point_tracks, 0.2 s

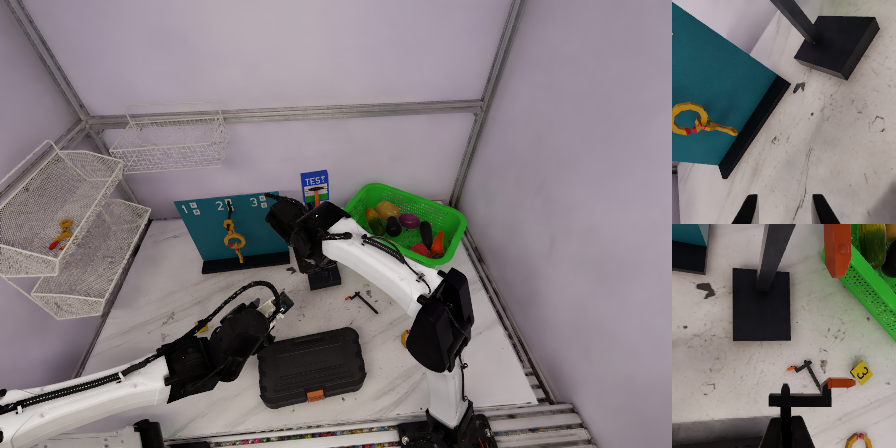R -28 80 757, 11 23 97, 95 -32 -3, 5. L -172 193 723, 10 -28 95, 63 76 16, 27. Camera 822, -1 -70 -72
0: (316.1, 249.7, 0.641)
1: (319.5, 259.1, 0.757)
2: (329.5, 255.7, 0.756)
10: (240.6, 341.8, 0.609)
11: (267.7, 315.8, 0.727)
12: (254.0, 301.0, 0.719)

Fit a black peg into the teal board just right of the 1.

0: (317.4, 248.6, 0.634)
1: (321.3, 256.9, 0.751)
2: (329.3, 254.2, 0.751)
10: (256.2, 343.6, 0.608)
11: (280.5, 308.5, 0.722)
12: (267.9, 293.8, 0.706)
